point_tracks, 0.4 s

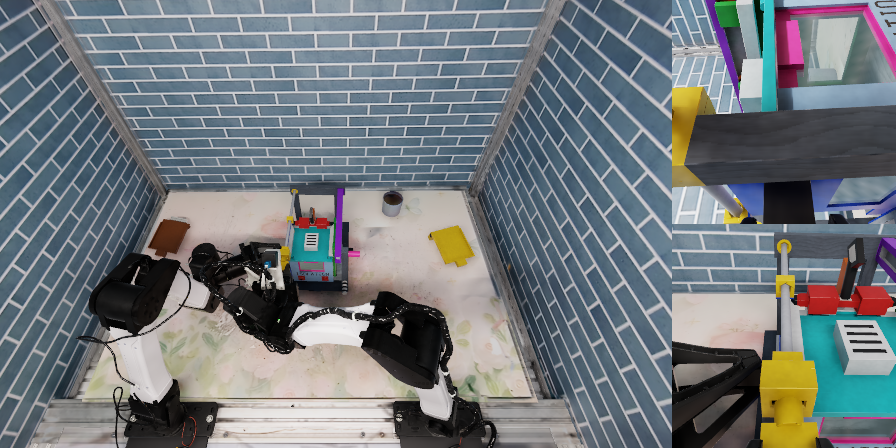R -135 113 817, 4 -58 81, 100 -1 -5, 26. L -166 76 903, 90 -34 29, -2 62 79, 35. Camera 875, -2 -63 -78
0: (272.8, 306.3, 0.719)
1: (273.2, 268.8, 0.818)
2: (291.2, 268.7, 0.815)
10: (233.8, 267.6, 0.868)
11: (277.5, 256.6, 0.925)
12: (275.1, 245.8, 0.882)

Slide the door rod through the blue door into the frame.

0: (273.6, 305.6, 0.719)
1: (273.6, 268.0, 0.817)
2: (290.6, 268.5, 0.817)
10: (219.2, 266.0, 0.870)
11: (263.4, 254.5, 0.928)
12: (260.2, 243.2, 0.884)
